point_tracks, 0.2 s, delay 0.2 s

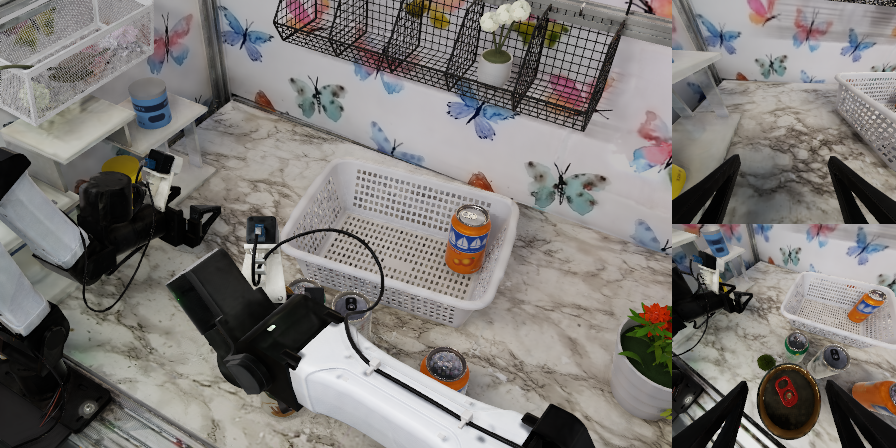R -78 96 771, 1 -14 99, 100 0 -1, 84. L -244 -38 1095, 56 -35 75, 82 36 -44, 93. Camera 823, 0 -73 -69
0: (259.1, 333.6, 0.652)
1: (228.7, 303.0, 0.772)
2: (314.6, 302.9, 0.771)
10: (139.2, 226.2, 1.005)
11: (218.7, 213.5, 1.070)
12: (171.0, 190.6, 1.120)

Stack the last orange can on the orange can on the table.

0: (276.9, 276.2, 0.631)
1: (250.2, 255.4, 0.754)
2: (338.8, 261.0, 0.747)
10: (139.2, 226.1, 1.004)
11: (218.8, 213.5, 1.070)
12: (171.1, 190.5, 1.120)
